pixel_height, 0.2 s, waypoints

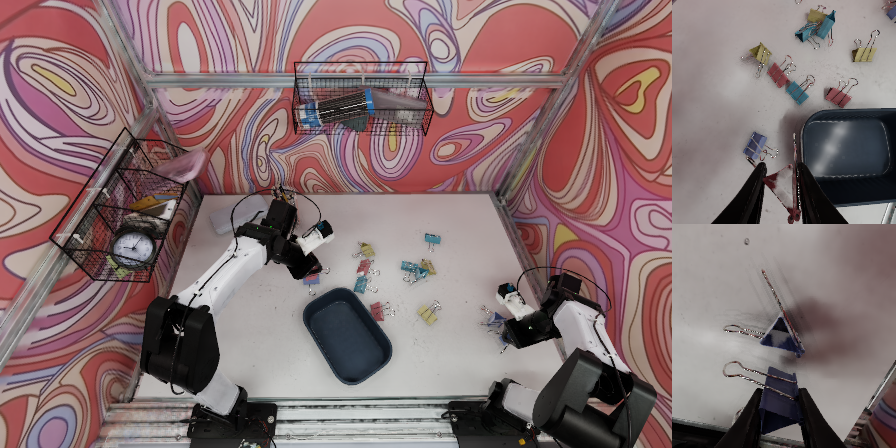R 455 828 305, -5 99 16, 96 0 29, 30. L -57 724 457, 52 82 23, 51 -8 -85, 28. Camera 884, 0 77 64, 100 0 0

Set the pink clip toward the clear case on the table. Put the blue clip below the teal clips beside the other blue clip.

R510338041500500500484 L291279155500503500480
